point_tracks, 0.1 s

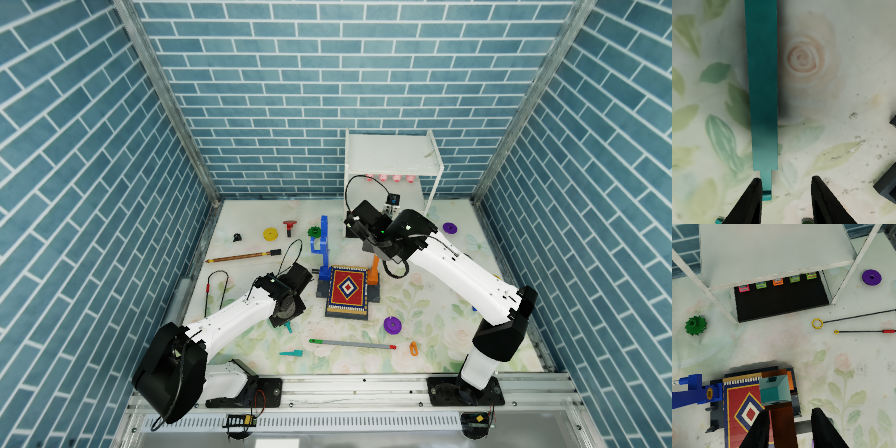R 129 38 742, 14 -4 99, 97 18 -13, 31. L -147 275 851, -5 46 89, 85 -44 27, 36. Camera 892, 0 -63 -78
0: (385.8, 242.9, 0.623)
1: (374.8, 236.5, 0.745)
2: (393.6, 240.0, 0.738)
10: (283.8, 305.6, 0.745)
11: (296.5, 308.4, 0.859)
12: (280.3, 318.0, 0.844)

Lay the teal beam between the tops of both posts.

0: (387.0, 240.5, 0.605)
1: (373.9, 232.2, 0.726)
2: (393.4, 234.6, 0.721)
10: (281.8, 307.8, 0.740)
11: (292.0, 310.0, 0.856)
12: (275.0, 319.0, 0.838)
